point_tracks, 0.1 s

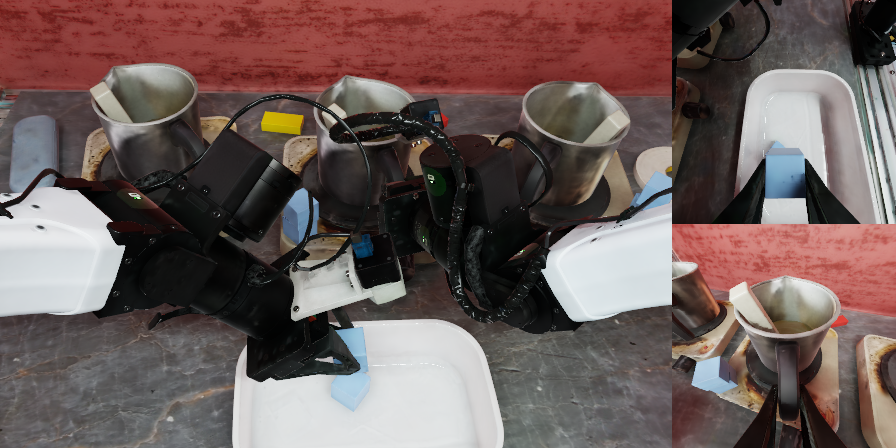R 69 -37 677, -30 -37 88, 95 -23 23, 17. L 7 112 555, 66 48 58, 8 72 -69, 29. Camera 599, 2 -67 -74
0: (448.6, 231.5, 0.572)
1: (382.4, 194.2, 0.673)
2: (413.6, 186.8, 0.682)
10: (245.2, 292.8, 0.485)
11: (346.4, 371.8, 0.538)
12: (341.7, 325.1, 0.571)

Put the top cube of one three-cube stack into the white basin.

0: (448.7, 231.6, 0.572)
1: (389.9, 192.5, 0.675)
2: (406.5, 188.5, 0.680)
10: (264.0, 321.7, 0.479)
11: (364.5, 402.0, 0.527)
12: (367.0, 367.0, 0.550)
